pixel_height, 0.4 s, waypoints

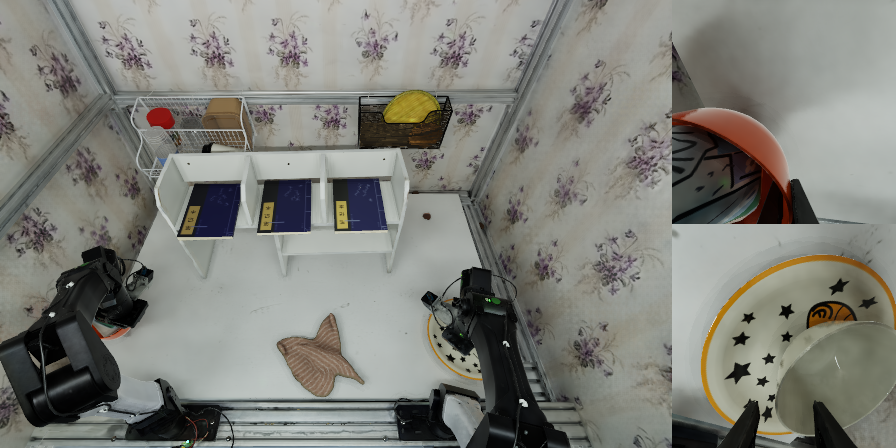R 306 782 310, 19 96 19, 70 -27 67, 36. L -526 789 349, -23 97 3, 95 23 -20, 4. Camera 864, 0 76 65, 100 0 0

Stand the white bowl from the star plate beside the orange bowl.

R460340058498497500501 L124317098501500501496
